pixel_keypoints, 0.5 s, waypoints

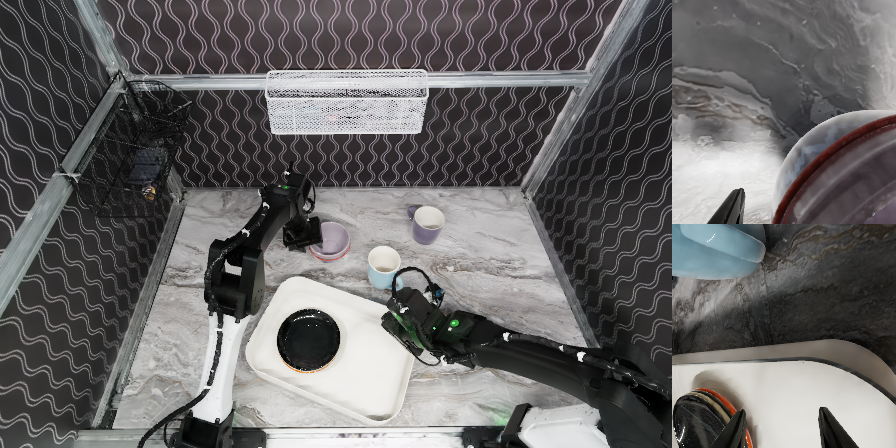R 132 230 851, -28 12 95, 71 69 12, 45. L -68 63 1033, 28 52 81, 95 -25 -16, 48. Camera 894, 0 -62 -78

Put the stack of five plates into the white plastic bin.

R599557562559557547584571556 L462503507487533506467541504
